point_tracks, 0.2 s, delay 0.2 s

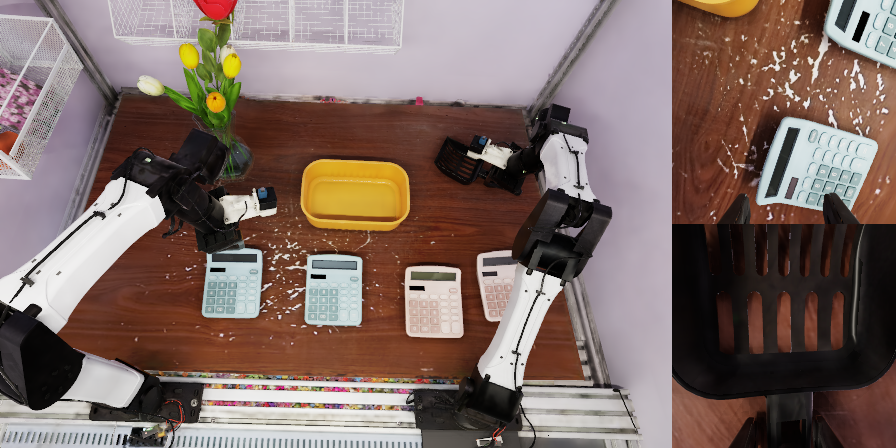R 383 -114 980, -26 17 95, 49 -83 28, 34. L -190 20 750, 24 35 90, 29 86 -41, 45. Camera 840, 2 -44 -90
0: (526.1, 162.3, 0.866)
1: (487.1, 186.6, 0.972)
2: (495.4, 169.1, 0.988)
10: (200.5, 210.0, 0.641)
11: (238.7, 249.6, 0.736)
12: (232.2, 219.6, 0.763)

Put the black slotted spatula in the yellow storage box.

0: (526.8, 162.0, 0.865)
1: (490.7, 180.6, 0.977)
2: (493.8, 174.1, 0.983)
10: (155.7, 213.5, 0.608)
11: (193.5, 241.4, 0.722)
12: (185.2, 207.0, 0.732)
